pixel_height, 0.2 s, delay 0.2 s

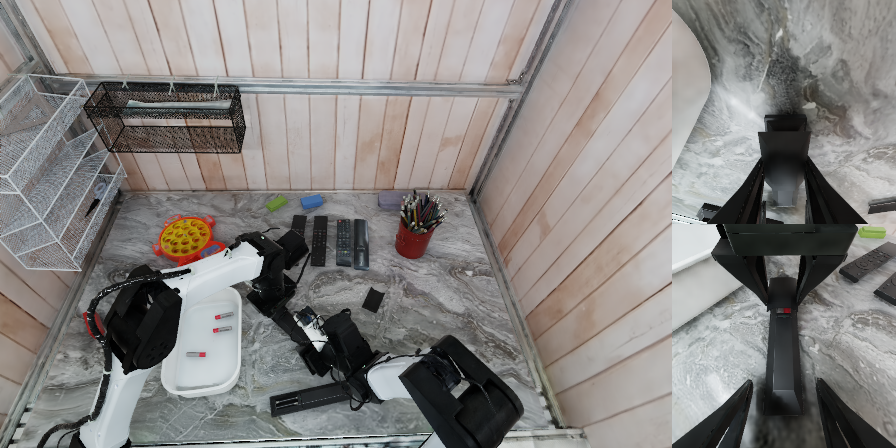R -34 855 354, -57 63 53, 67 -1 74, 66. L -120 847 430, 1 100 1, 67 -1 74, 40. Camera 879, 3 77 64, 100 -3 0

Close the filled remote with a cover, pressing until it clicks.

R310341019498500500501 L276310024498501501494
